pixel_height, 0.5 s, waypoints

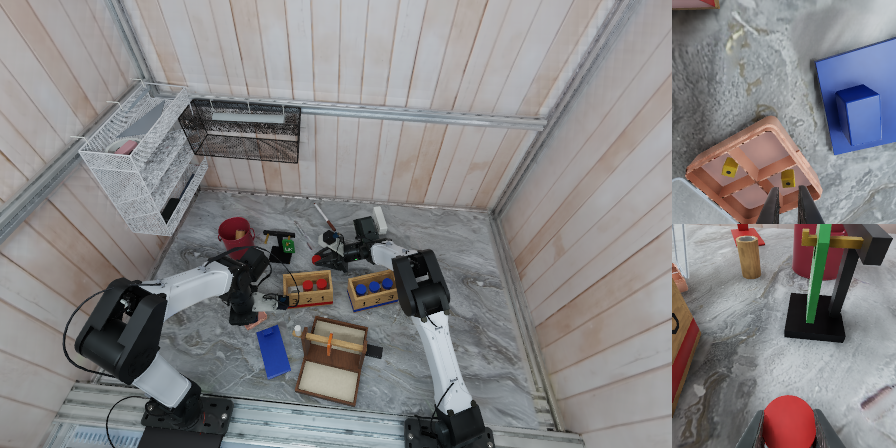R -42 853 565, -93 36 0, 0 -1 100, 29. L -224 844 363, 0 100 0, 11 0 -99, 13. Camera 880, 1 77 64, 100 -2 0

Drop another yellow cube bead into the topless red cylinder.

R319259027500500500489 L250318036501499500499
